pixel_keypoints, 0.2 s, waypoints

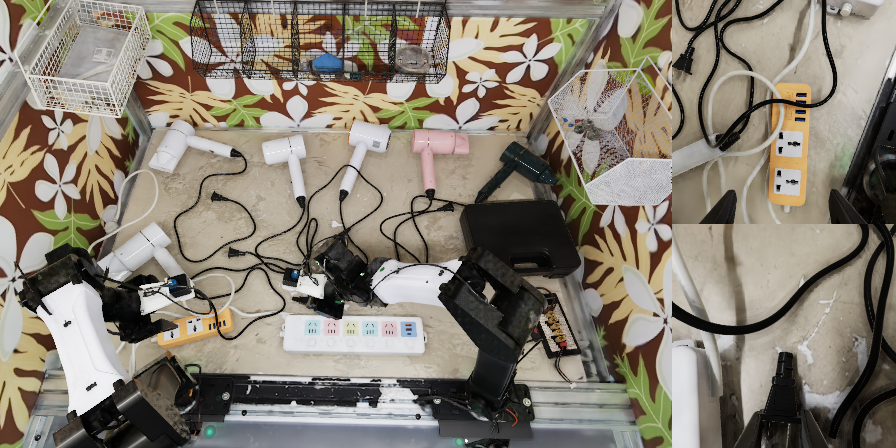R -54 175 920, -56 35 75, 17 -84 52, 24. L -324 170 780, 38 28 88, 32 85 -41, 60. Camera 898, -1 -52 -86

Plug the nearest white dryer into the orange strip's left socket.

R506591479474615489476603475 L282619501338649505334609493
